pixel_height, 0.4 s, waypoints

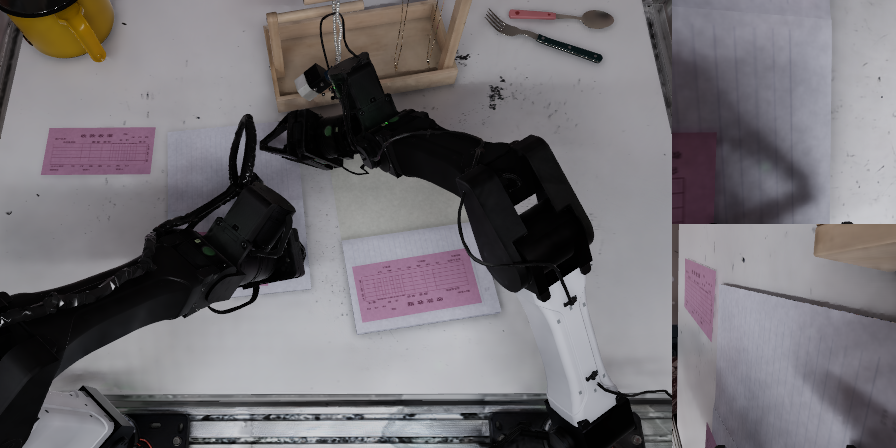R -95 818 431, -84 53 11, 54 83 16, 49. L -83 823 257, 30 90 33, 94 -34 8, 50. Camera 852, -1 94 35, 100 1 0

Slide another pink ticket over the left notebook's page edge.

R286161008493502492501 L278256052495504500501
